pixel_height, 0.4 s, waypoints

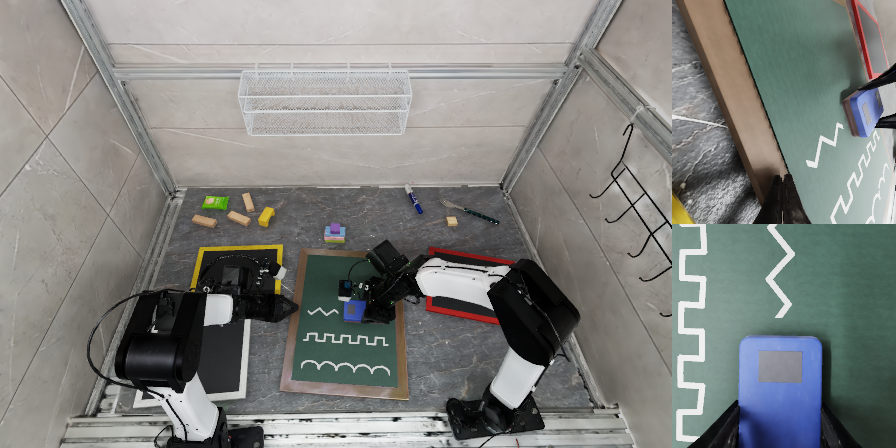R 85 860 394, -42 91 2, 6 0 100, 54. L -106 872 404, 75 60 26, 65 -66 -38, 0. Camera 898, 1 78 62, 100 -1 0

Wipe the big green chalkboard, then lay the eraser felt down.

R361311035496500496484 L292313013495499504500
